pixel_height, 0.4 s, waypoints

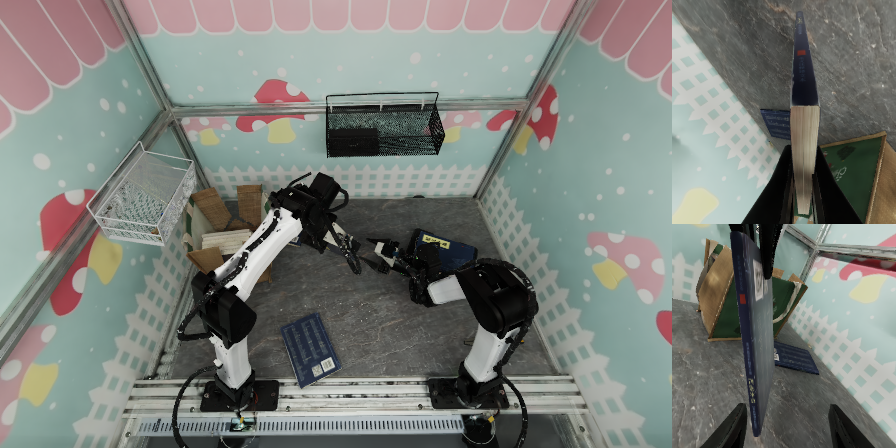R 91 720 495, -89 1 46, 41 -40 82, 56. L -34 649 488, 17 92 34, -43 38 -82, 9. Camera 890, 0 77 64, 100 0 0

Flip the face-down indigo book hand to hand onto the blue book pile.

R367250169500500500499 L325238240500500500491
